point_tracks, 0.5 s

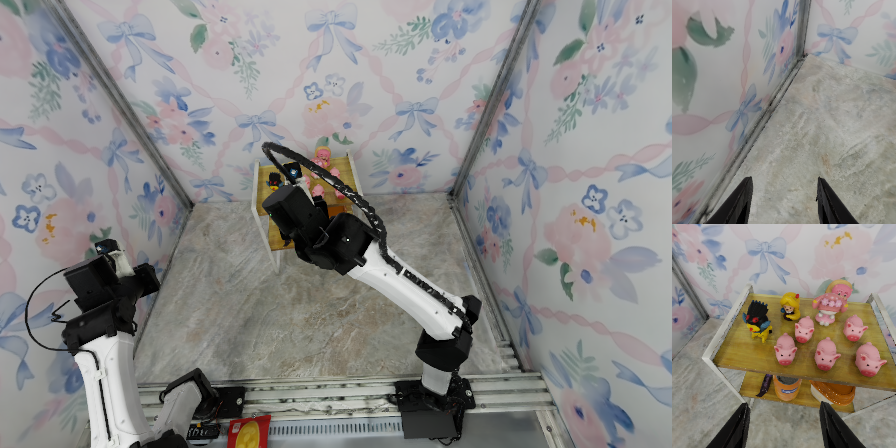R -84 -43 633, -24 -41 88, 96 -23 15, 48. L -491 124 703, -34 -21 92, 90 -37 25, 48. Camera 892, -3 -62 -78
0: (306.5, 227.7, 0.527)
1: (284.1, 208.7, 0.628)
2: (313.6, 201.9, 0.638)
10: (123.6, 294.1, 0.593)
11: (155.2, 267.6, 0.711)
12: (126.2, 278.8, 0.695)

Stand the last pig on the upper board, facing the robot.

0: (305.8, 228.2, 0.528)
1: (283.8, 209.2, 0.629)
2: (313.1, 202.5, 0.639)
10: (123.6, 294.0, 0.593)
11: (155.2, 267.5, 0.711)
12: (126.1, 278.7, 0.695)
